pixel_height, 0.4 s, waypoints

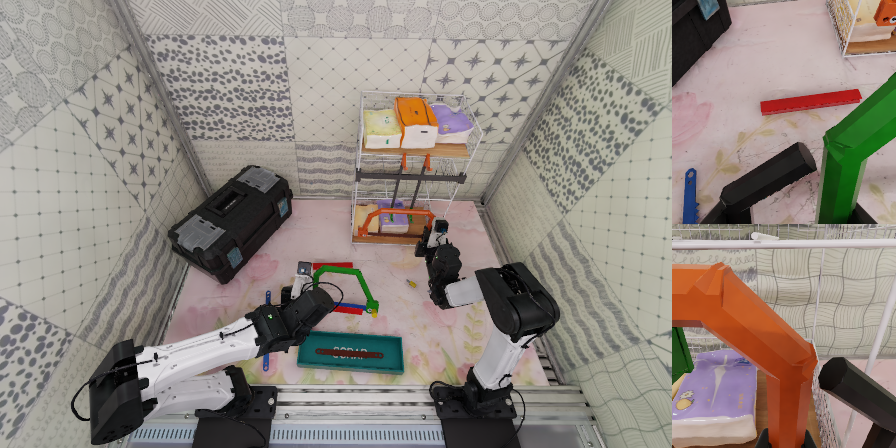R 310 740 580, 5 7 100, 100 1 -5, 16. L -72 723 358, 5 57 82, 99 4 -9, 61. Camera 894, 1 78 63, 100 -1 0

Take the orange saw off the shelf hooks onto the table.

R431257147491500500484 L307290171500500500459
